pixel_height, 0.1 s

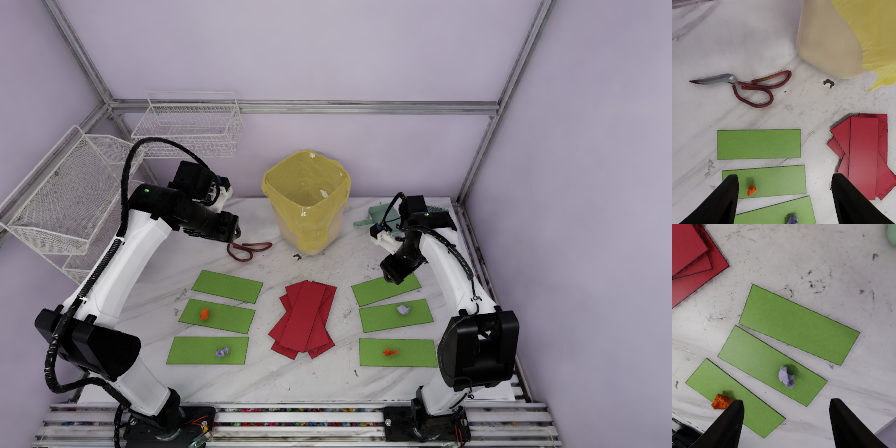R 166 733 435, -13 98 15, 74 -1 68, 61. L -274 639 491, 14 90 42, 97 -4 -24, 62. Camera 905, 1 78 63, 100 -1 0

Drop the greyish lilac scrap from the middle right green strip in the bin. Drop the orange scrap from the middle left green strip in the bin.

R400277159499498497501 L216247240491496501501
